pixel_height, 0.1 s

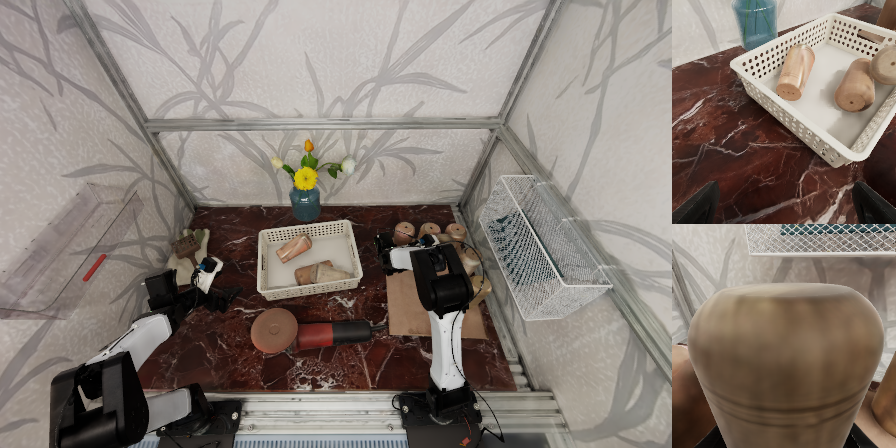R 327 778 517, 96 10 27, 27 1 -96, 62. L -333 751 408, 53 47 70, 80 -1 -60, 95. Camera 878, -1 76 65, 100 1 0

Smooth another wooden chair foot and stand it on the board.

R437256099499500499460 L228282127500500500501
